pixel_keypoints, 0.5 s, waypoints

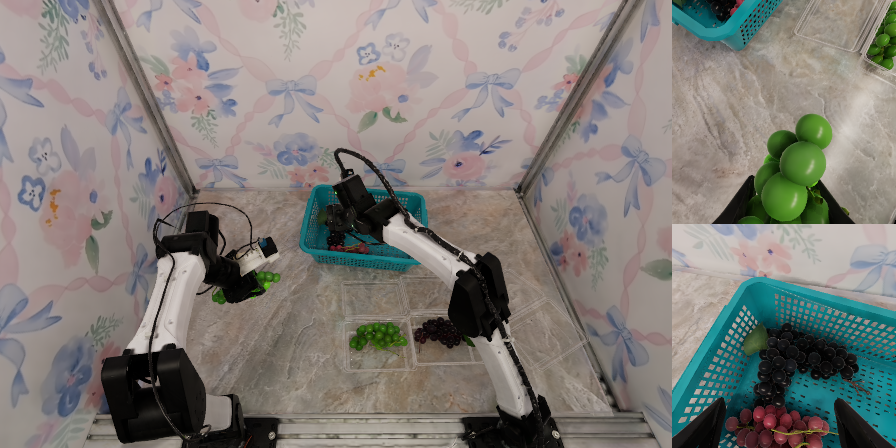R 28 -31 962, -19 -12 97, 97 -15 17, 79. L -186 140 815, 44 36 82, 49 67 -56, 41. Camera 888, 0 -63 -78

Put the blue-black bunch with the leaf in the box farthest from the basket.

R521490507492488506529480507 L386570500423594514421584486
